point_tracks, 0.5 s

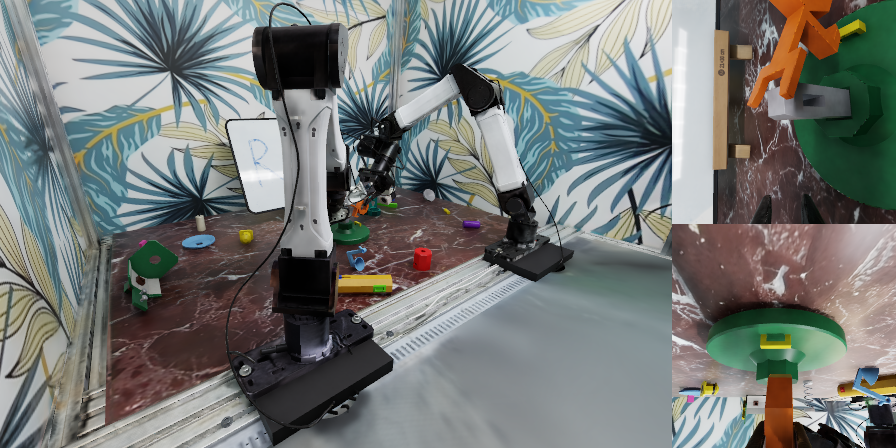R 84 -69 883, -45 88 -16, 70 24 -67, 13. L -19 -32 804, -9 24 97, 41 89 -19, 15. Camera 349, 0 -93 -36
0: (381.9, 166.1, 0.902)
1: (360.2, 199.5, 0.894)
2: (368.8, 201.6, 0.872)
10: (332.3, 197.5, 0.688)
11: (331.4, 218.1, 0.800)
12: (326.1, 206.4, 0.807)

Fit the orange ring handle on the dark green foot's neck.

0: (381.0, 172.7, 0.912)
1: (360.8, 206.1, 0.901)
2: (365.9, 207.6, 0.887)
10: (332.3, 197.6, 0.688)
11: (331.4, 218.2, 0.800)
12: (326.2, 206.7, 0.807)
